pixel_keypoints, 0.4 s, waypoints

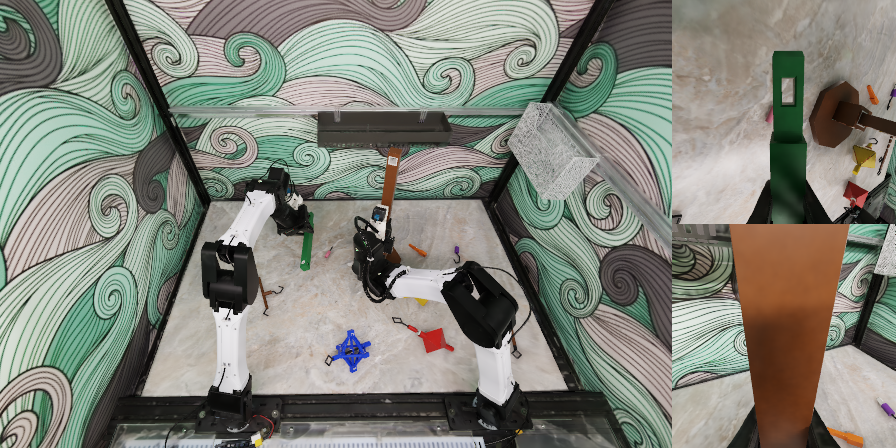R 141 -10 895, 39 -68 62, 92 28 -28, 28. L -87 23 946, 49 43 75, 86 -36 -36, 20. Camera 876, 1 -65 -76

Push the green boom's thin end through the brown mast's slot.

R536540507543492502556498506 L448485500475510504470513496
